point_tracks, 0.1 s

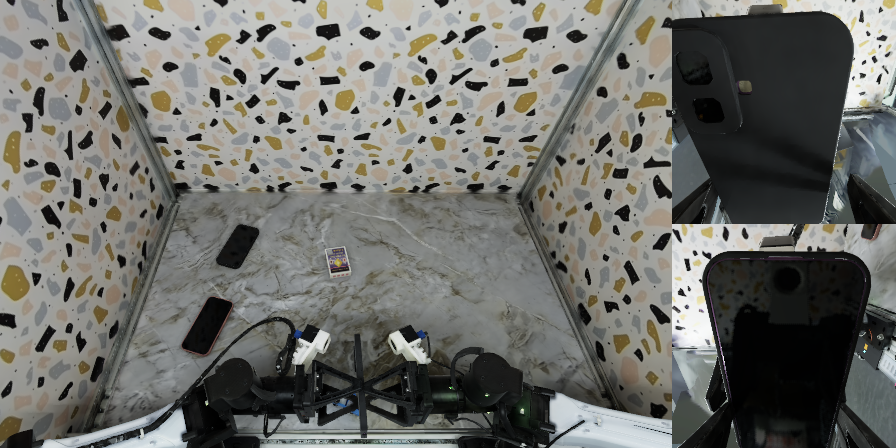R 57 279 608, -100 2 1, 2 67 75, 73. L 27 275 604, 100 -3 -5, -5 -64 -77, 88. Camera 889, 1 -65 -76
0: (444.7, 394.4, 0.606)
1: (372.3, 385.4, 0.573)
2: (369.4, 404.0, 0.643)
10: (279.2, 394.9, 0.609)
11: (352.1, 383.8, 0.562)
12: (353.4, 403.4, 0.645)

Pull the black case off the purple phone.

0: (444.7, 394.4, 0.606)
1: (372.0, 386.8, 0.578)
2: (369.5, 402.8, 0.638)
10: (279.3, 395.3, 0.611)
11: (352.4, 383.4, 0.565)
12: (353.1, 403.5, 0.648)
